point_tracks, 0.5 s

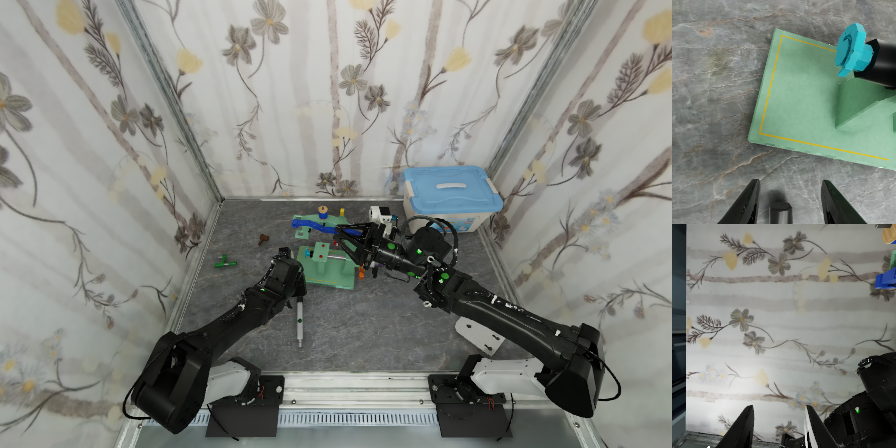R 11 22 612, -92 -37 14, -11 59 80, 34. L -131 183 893, 14 -3 99, 98 -14 -14, 42. Camera 897, 0 -63 -78
0: (391.7, 254.4, 0.595)
1: (342.3, 227.0, 0.591)
2: (339.3, 240.5, 0.634)
10: (283.7, 289.9, 0.774)
11: (304.9, 278.9, 0.889)
12: (286.8, 281.0, 0.898)

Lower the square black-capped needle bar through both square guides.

0: (391.7, 254.5, 0.596)
1: (342.3, 227.1, 0.591)
2: (339.3, 240.4, 0.633)
10: (284.9, 282.8, 0.772)
11: (306.1, 285.8, 0.881)
12: (287.8, 288.3, 0.888)
